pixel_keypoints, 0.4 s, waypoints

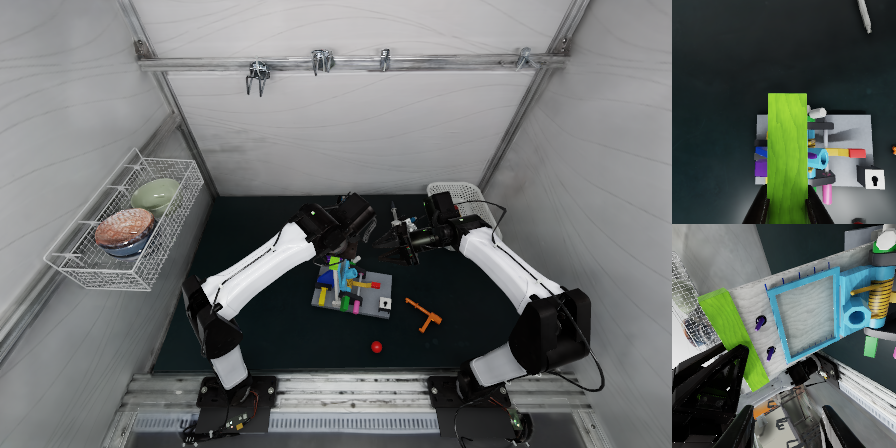R 118 73 734, -90 28 34, 41 78 47, 41. L 5 56 734, 7 15 99, 98 17 -9, 22. Camera 862, -1 -65 -76

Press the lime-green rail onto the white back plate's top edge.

R589523500539526497548554502 L497525517506535513498533512
